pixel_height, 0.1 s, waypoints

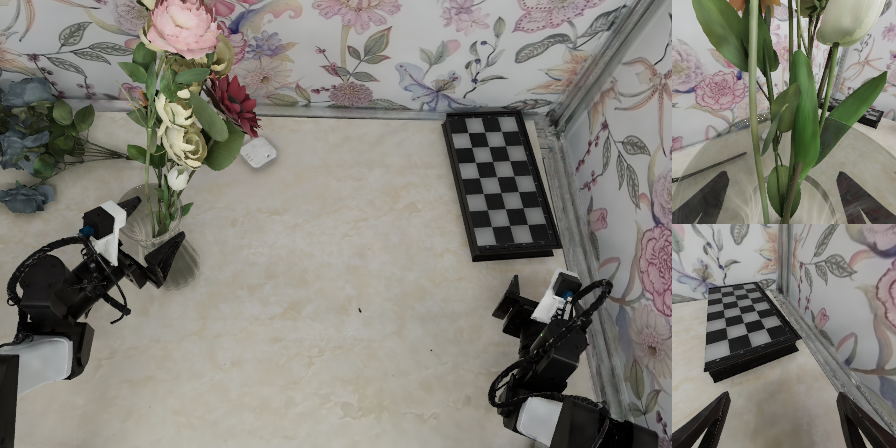R 419 908 347, 33 32 89, 94 -2 -34, 95. L -215 821 411, 61 2 79, 79 -5 -61, 94. Camera 989, 7 89 45, 100 -8 0

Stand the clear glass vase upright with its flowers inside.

R543292082500500500500 L135237188508505500501
